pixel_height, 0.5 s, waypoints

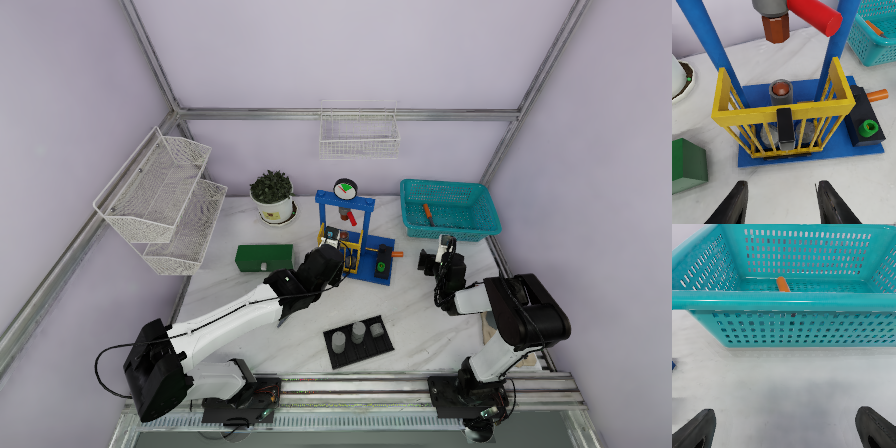R 353 799 522, 14 39 91, 99 -5 -13, 92. L -12 663 417, 23 57 79, 95 4 -31, 44. Camera 869, 0 77 63, 100 0 0

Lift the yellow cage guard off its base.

L334255201498491496500
